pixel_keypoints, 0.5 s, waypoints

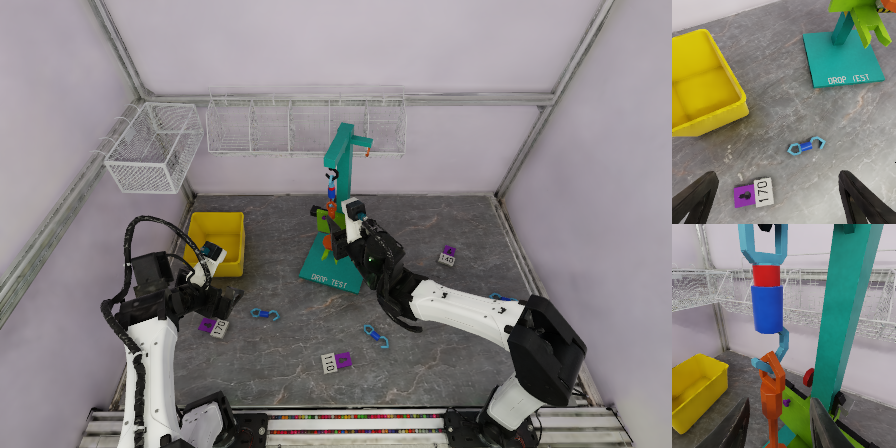R 5 -16 761, -46 -69 56, 89 -35 29, 44. L -268 146 756, 29 -4 96, 91 32 -26, 93. Camera 877, 1 -63 -77

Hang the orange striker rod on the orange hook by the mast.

R523539517484492515510477517 L349614499406607500367580498
